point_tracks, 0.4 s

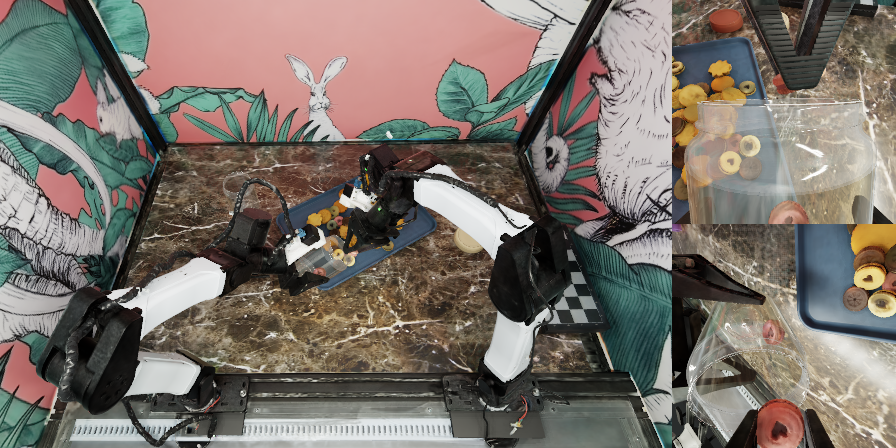R 37 52 806, -54 63 55, 74 4 68, 28. L -40 88 834, 83 11 55, 26 79 -55, 82. Camera 871, -2 -55 -83
0: (387.3, 211.7, 0.740)
1: (345.0, 248.0, 0.790)
2: (360.6, 247.9, 0.823)
10: (268.2, 260.5, 0.768)
11: (323.7, 283.6, 0.806)
12: (312.8, 244.6, 0.863)

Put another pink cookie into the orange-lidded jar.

0: (391.1, 205.1, 0.716)
1: (344.6, 239.3, 0.767)
2: (358.3, 239.3, 0.798)
10: (268.2, 260.5, 0.768)
11: (321.4, 275.4, 0.818)
12: (314.9, 252.1, 0.851)
